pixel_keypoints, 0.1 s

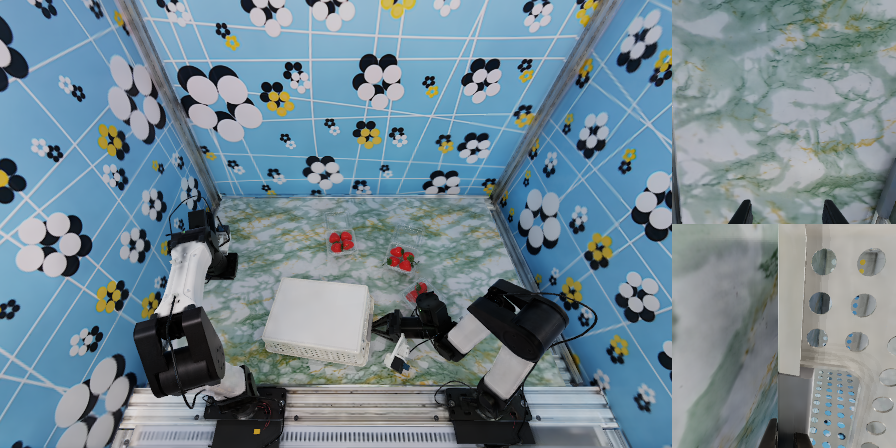R 106 298 841, -91 14 39, -38 -63 -68, 8. L -316 142 833, -7 43 90, 100 1 8, 40. Camera 885, -1 -63 -77

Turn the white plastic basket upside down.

R579655511541659525535651516 L377554500403574500377574500
